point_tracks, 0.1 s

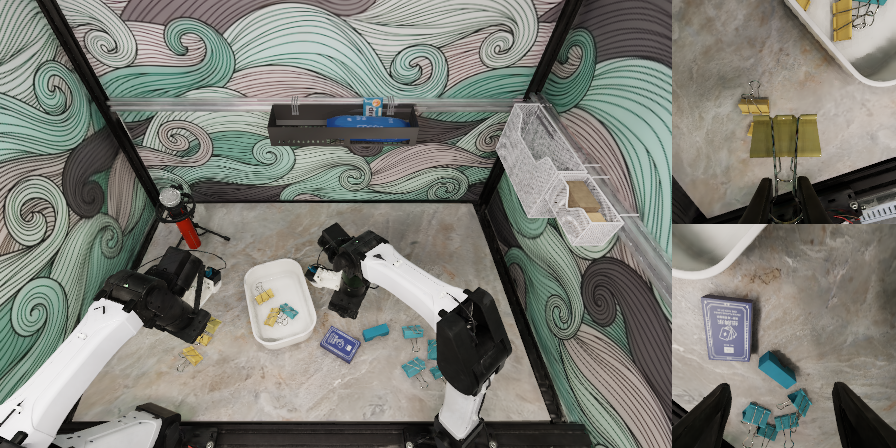R 32 187 846, -6 56 83, 40 -75 53, 69. L -306 226 759, 2 48 87, 90 37 -22, 20. Camera 893, 0 -66 -75
0: (354.2, 279.6, 0.747)
1: (342.1, 316.8, 0.822)
2: (355.9, 285.1, 0.870)
10: (172.6, 312.9, 0.654)
11: (203.5, 331.1, 0.754)
12: (188.8, 323.2, 0.763)

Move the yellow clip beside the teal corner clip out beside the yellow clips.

0: (345.5, 277.1, 0.746)
1: (335.7, 317.5, 0.815)
2: (343.7, 284.1, 0.869)
10: (155.3, 330.6, 0.635)
11: (186.5, 345.5, 0.736)
12: (180.4, 339.7, 0.743)
